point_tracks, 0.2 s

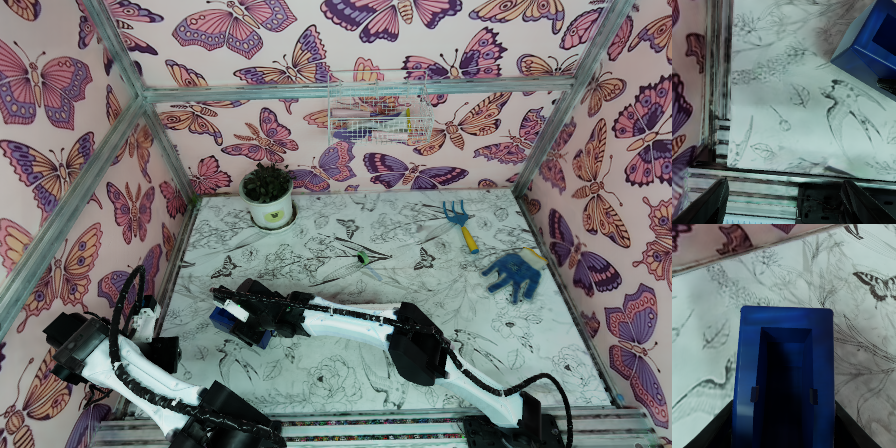R -239 243 865, -66 26 71, 35 -73 59, 59. L -370 279 718, -1 35 94, 99 -9 5, 79. Camera 889, -2 -64 -77
0: (265.3, 317.3, 0.780)
1: (232.7, 335.0, 0.842)
2: (248.8, 307.0, 0.889)
10: (127.0, 358.2, 0.606)
11: (183.0, 354.8, 0.721)
12: (134.6, 360.1, 0.716)

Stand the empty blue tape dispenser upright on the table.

0: (266.2, 322.2, 0.799)
1: (236.3, 337.3, 0.865)
2: (250.1, 313.4, 0.906)
10: (127.0, 358.2, 0.606)
11: (183.0, 354.7, 0.721)
12: (134.3, 360.0, 0.716)
